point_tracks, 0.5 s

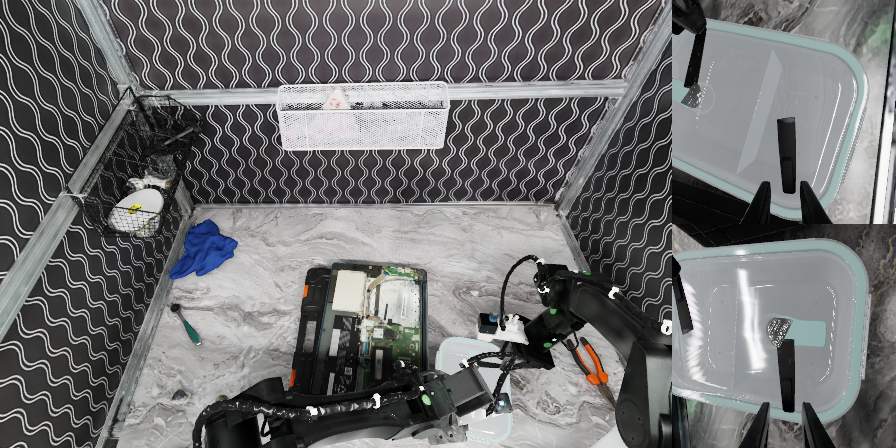R 351 285 814, -40 70 60, 16 -58 79, 23. L 224 361 756, 46 39 80, 10 87 -48, 24. Camera 902, -4 -65 -76
0: (546.6, 330.1, 0.742)
1: (507.1, 370.3, 0.796)
2: (503.3, 352.3, 0.831)
10: (436.0, 410.4, 0.661)
11: (454.9, 423.7, 0.746)
12: (449.4, 398.9, 0.767)

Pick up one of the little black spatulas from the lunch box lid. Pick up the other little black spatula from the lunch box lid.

0: (566.9, 316.2, 0.713)
1: (524.5, 359.0, 0.767)
2: (519.7, 340.4, 0.802)
10: (426.0, 409.7, 0.626)
11: (446.7, 423.5, 0.711)
12: (441.1, 397.0, 0.733)
